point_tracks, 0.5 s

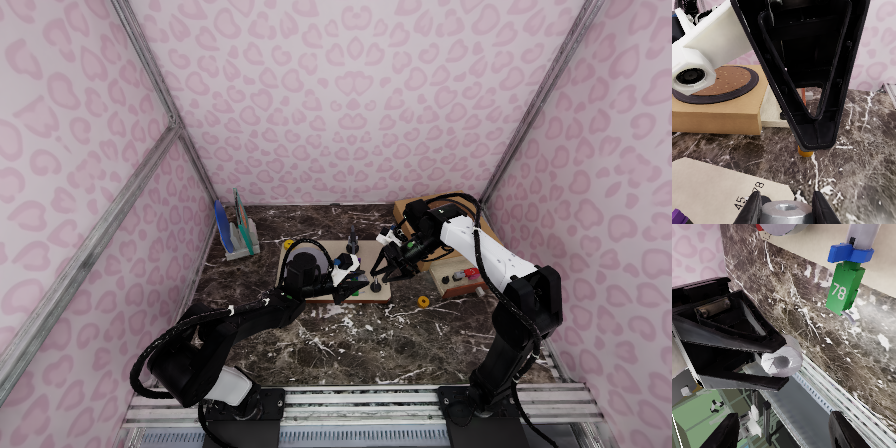R 120 138 754, -73 62 30, 63 43 65, 54. L 73 151 774, 95 -8 31, 27 74 -62, 31. Camera 888, -1 -65 -76
0: (416.8, 248.7, 0.719)
1: (373.1, 270.6, 0.730)
2: (387.6, 279.2, 0.778)
10: (320.8, 284.8, 0.737)
11: (365.6, 286.4, 0.759)
12: (359.6, 270.7, 0.790)

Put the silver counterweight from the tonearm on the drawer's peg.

0: (415.5, 246.6, 0.723)
1: (371.2, 266.5, 0.737)
2: (384.8, 273.8, 0.789)
10: (320.8, 284.8, 0.737)
11: (365.2, 285.5, 0.760)
12: (359.9, 271.5, 0.788)
